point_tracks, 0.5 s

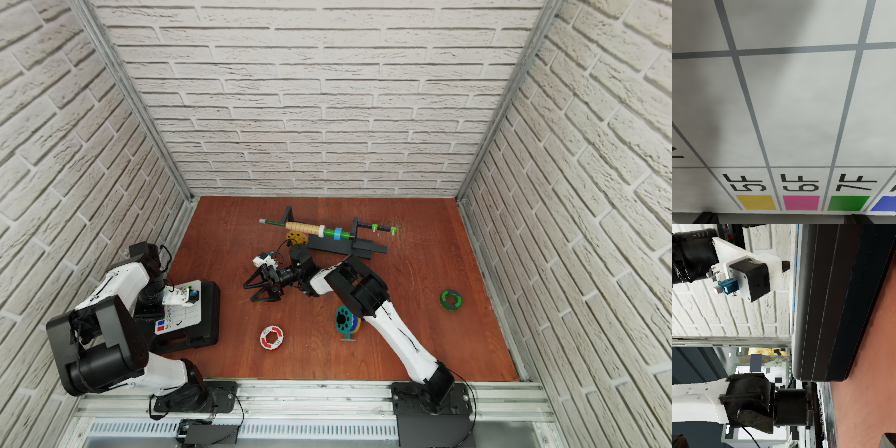R -258 208 864, -88 37 -30, 0 62 79, 92. L -531 248 826, -38 62 69, 23 78 -58, 61. Camera 881, 0 -63 -78
0: (288.1, 275.4, 0.899)
1: (247.0, 283.9, 0.820)
2: (255.5, 299.7, 0.908)
10: (151.2, 290.4, 0.744)
11: (151.7, 323.0, 0.802)
12: (155.8, 296.4, 0.849)

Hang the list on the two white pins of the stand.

0: (288.1, 275.3, 0.899)
1: (247.0, 283.8, 0.819)
2: (255.5, 299.6, 0.908)
10: (167.0, 289.0, 0.751)
11: (168.3, 321.8, 0.810)
12: (171.3, 296.1, 0.858)
